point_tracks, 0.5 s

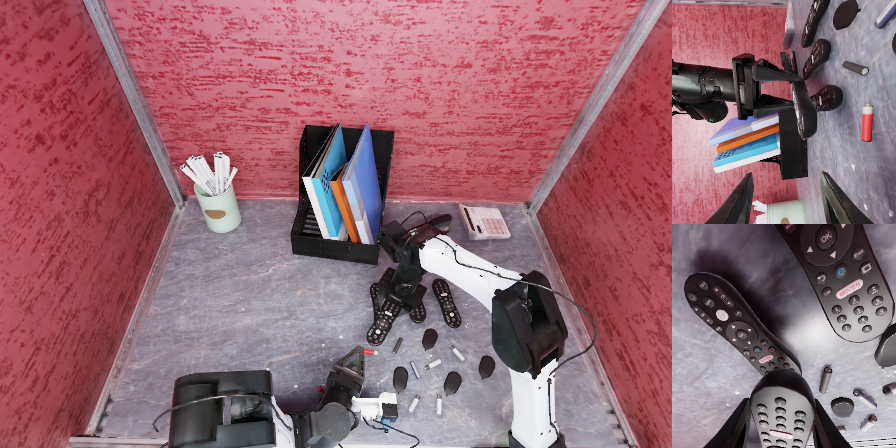R 138 204 918, -17 70 69, 84 46 -27, 45. L 46 288 802, 43 -59 68, -8 73 68, 53. Camera 910, 1 -65 -76
0: (406.8, 277.7, 0.835)
1: (380.7, 300.2, 0.927)
2: (404.0, 314.1, 0.910)
10: (333.3, 410.8, 0.720)
11: (355.6, 366.5, 0.827)
12: (359.5, 350.1, 0.777)

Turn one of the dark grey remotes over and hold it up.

0: (407.5, 277.9, 0.810)
1: (385.3, 304.5, 0.896)
2: (392.7, 308.8, 0.893)
10: (334.3, 414.3, 0.716)
11: (357.8, 370.1, 0.823)
12: (362.1, 353.5, 0.772)
